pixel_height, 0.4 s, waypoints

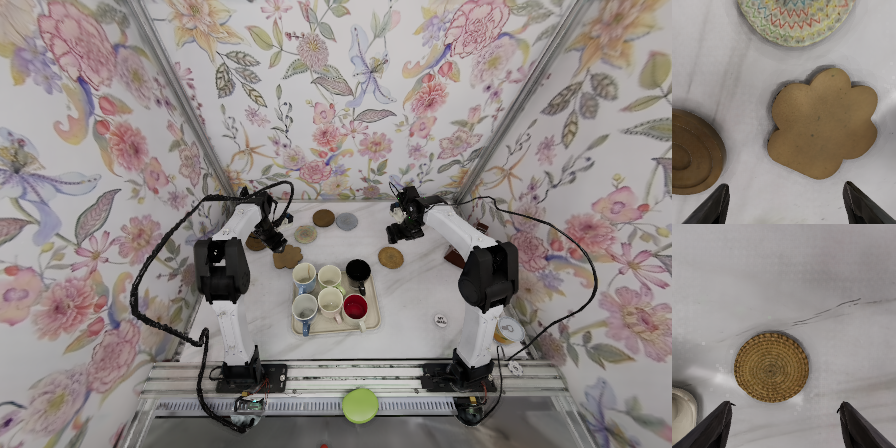R 247 681 497, -6 97 22, 96 0 27, 78. L -244 716 491, 7 99 10, 76 1 -65, 77. Camera 793, 0 77 64, 100 0 0

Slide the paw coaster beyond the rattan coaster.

R399239112500500500501 L272251063497542498501
